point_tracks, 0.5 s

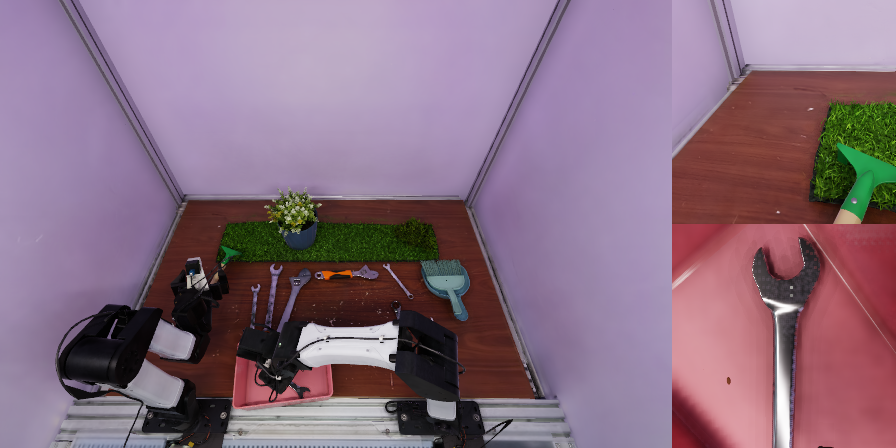R -133 363 762, -20 57 80, 52 -63 58, 26. L -388 138 901, -27 -63 72, 96 -13 25, 93. Camera 886, -1 -65 -76
0: (285.0, 361.1, 0.666)
1: (275.8, 380.6, 0.748)
2: (287.5, 363.6, 0.775)
10: (200.5, 305.7, 0.814)
11: (222.6, 268.5, 0.915)
12: (181.1, 274.9, 0.887)

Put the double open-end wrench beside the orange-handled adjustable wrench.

0: (284.0, 363.3, 0.673)
1: (275.7, 383.0, 0.754)
2: (287.1, 365.9, 0.781)
10: (200.5, 305.8, 0.814)
11: (222.6, 268.5, 0.915)
12: (181.1, 274.9, 0.887)
